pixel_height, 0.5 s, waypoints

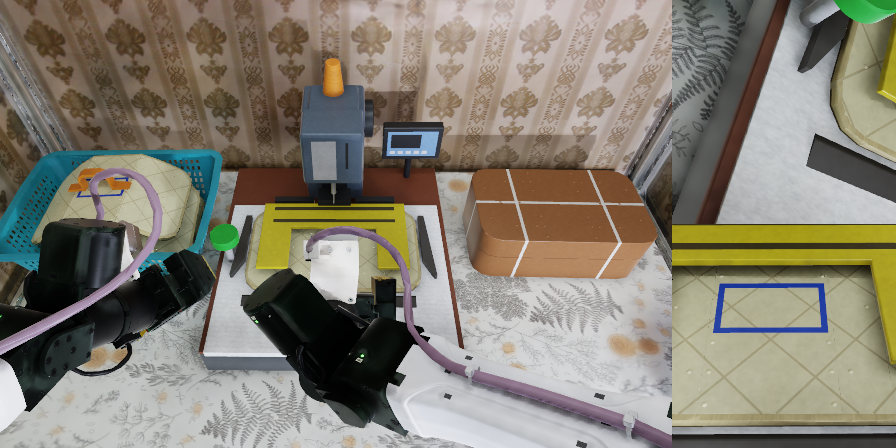R -11 523 353, 2 49 87, 100 -2 -1, 92. L -218 529 348, 20 71 67, 83 -49 28, 78. Camera 704, -2 75 66, 100 2 0

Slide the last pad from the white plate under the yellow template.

R336282190502501501501 L176293175500500500501
